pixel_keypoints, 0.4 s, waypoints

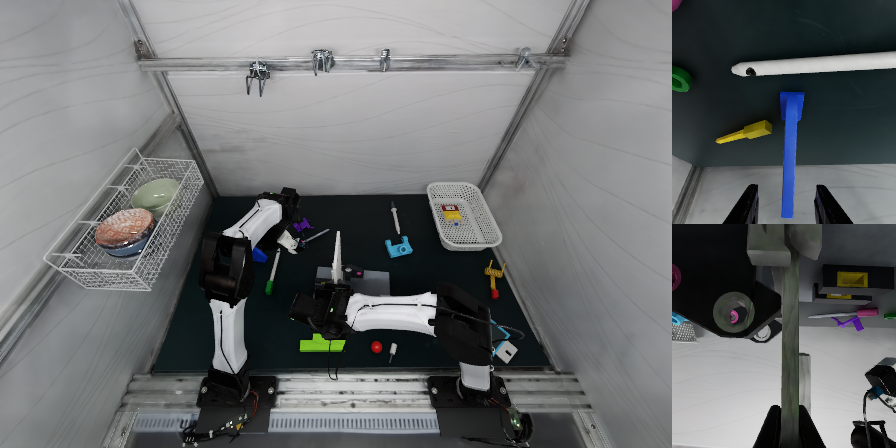R 2 173 806, 9 -34 93, -100 -4 9, 8. L -240 65 932, -46 45 76, -22 78 -59, 38. Camera 862, -1 -65 -76

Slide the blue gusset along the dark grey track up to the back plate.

R496626506504587505498586504 L440507507426540503431523499
